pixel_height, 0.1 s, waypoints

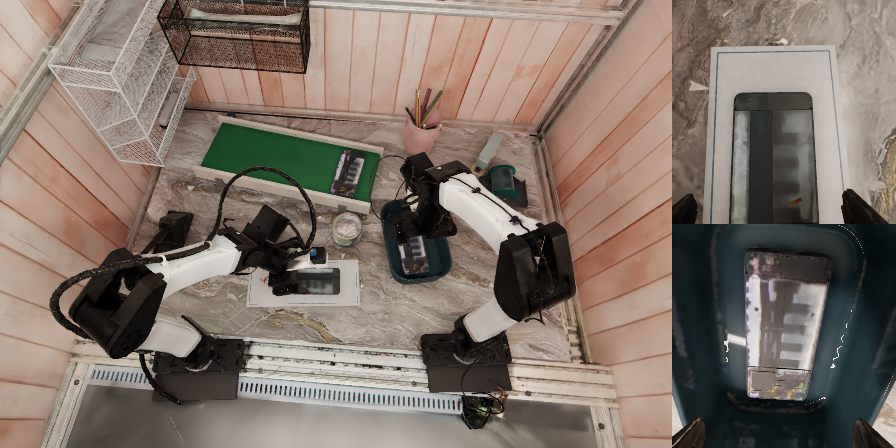R 203 844 403, 1 100 -2, 98 0 18, 90. L -72 889 328, 58 82 -1, -2 1 -100, 87. Camera 942, 0 89 46, 100 0 0

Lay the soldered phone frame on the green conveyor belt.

R419238099500500500501 L307274042501500500499
